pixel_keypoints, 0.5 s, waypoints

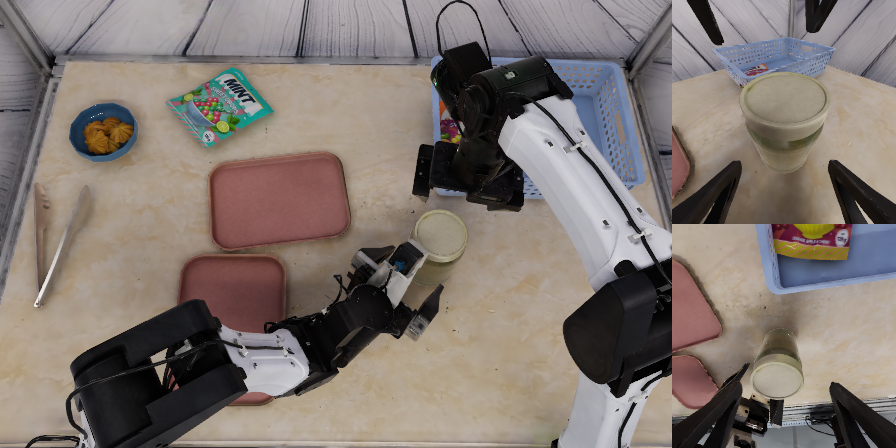R 172 -36 774, -1 39 92, 98 17 -6, 86. L 114 73 829, 63 -46 62, 73 61 -30, 86. Camera 856, 1 -42 -91

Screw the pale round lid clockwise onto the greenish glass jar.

R631394509573453507651473504 L524656529601613513544545511
